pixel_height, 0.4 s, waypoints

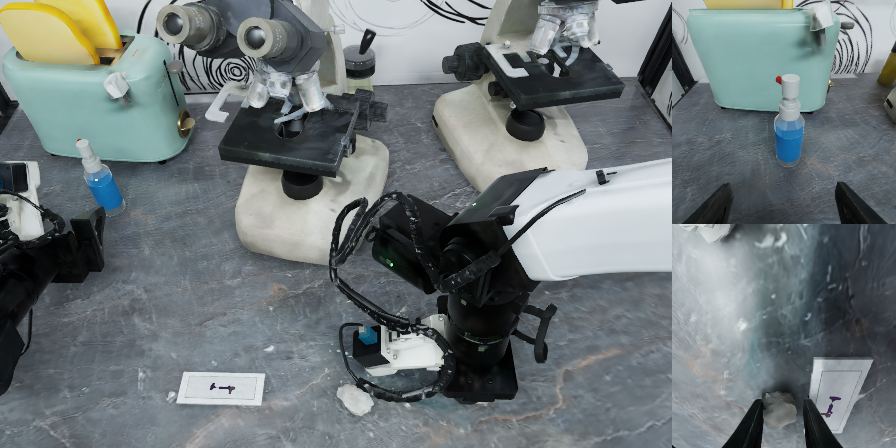R 130 532 244, 7 100 -1, 7 1 100, 32. L -341 477 440, 4 23 97, 100 -1 -3, 72. Camera 553, -1 75 66, 100 2 0

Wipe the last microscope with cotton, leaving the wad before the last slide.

R474358075500500500513 L068216076500500500499
